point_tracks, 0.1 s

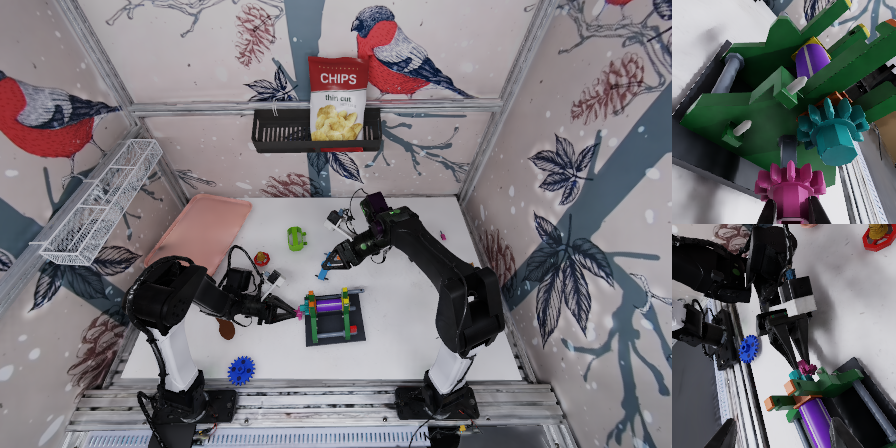R -16 103 774, -82 47 34, 32 -13 94, 47. L -130 264 866, 98 20 7, 6 6 -100, 18. Camera 881, -1 -64 -77
0: (368.9, 242.9, 0.734)
1: (325.7, 266.3, 0.743)
2: (334.2, 259.9, 0.806)
10: (251.6, 305.7, 0.858)
11: (291.4, 315.6, 0.846)
12: (292.6, 310.9, 0.885)

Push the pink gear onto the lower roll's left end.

10: (253.1, 305.9, 0.858)
11: (293.2, 314.5, 0.856)
12: (293.8, 312.1, 0.876)
